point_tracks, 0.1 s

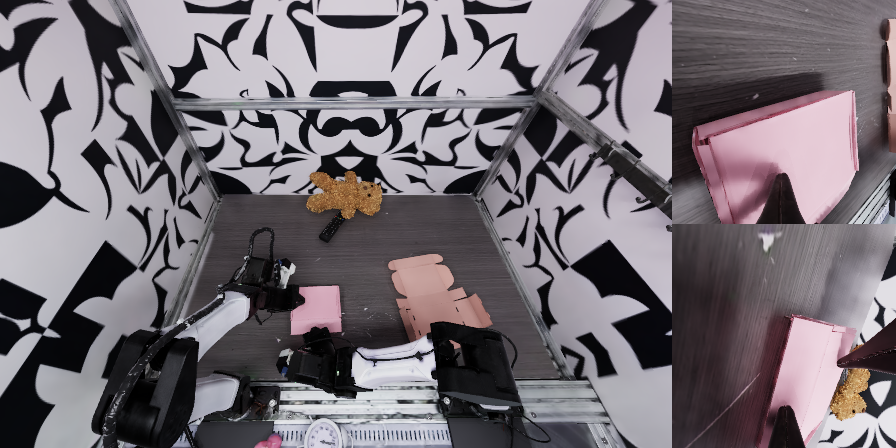R -62 306 725, -30 -17 94, -27 -93 -26, 0. L -105 232 769, 59 29 76, 81 -27 -52, 0. Camera 802, 0 -62 -78
0: (325.4, 359.2, 0.613)
1: (315.4, 333.9, 0.728)
2: (313.4, 328.1, 0.723)
10: (270.6, 297.8, 0.678)
11: (304.0, 300.0, 0.764)
12: (299.2, 300.8, 0.775)

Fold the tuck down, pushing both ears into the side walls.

0: (325.3, 359.1, 0.614)
1: (315.4, 333.9, 0.729)
2: (313.3, 328.2, 0.724)
10: (270.6, 299.5, 0.679)
11: (303.4, 302.6, 0.765)
12: (298.5, 303.4, 0.775)
